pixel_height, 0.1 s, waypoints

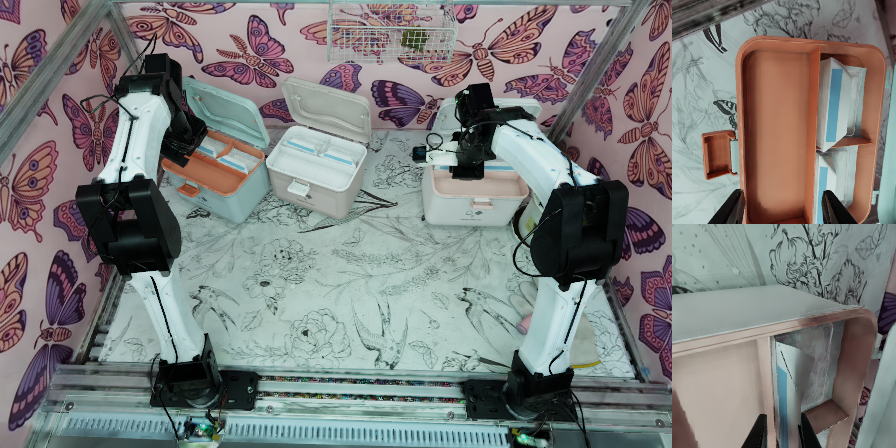R 278 693 631, 3 90 44, 5 -44 90, 20. L -330 637 625, -12 93 35, 46 -26 85, 45. Camera 842, -1 83 56, 100 1 0

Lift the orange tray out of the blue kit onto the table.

R457167149501499500480 L191156193495500503501
